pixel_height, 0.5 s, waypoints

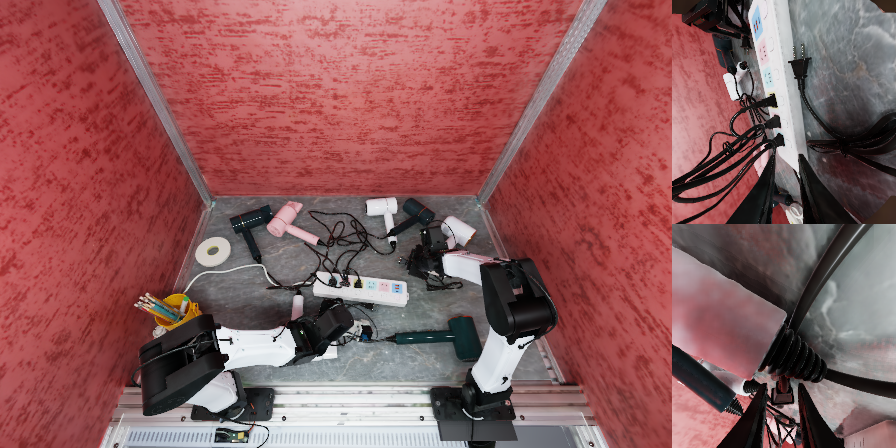R 259 852 504, -18 86 47, -32 40 -86, 31. L 8 793 328, 29 59 75, -23 81 -54, 26. Camera 877, 0 78 62, 100 0 0

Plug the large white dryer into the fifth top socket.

R410263017501503500501 L339305083500500500499
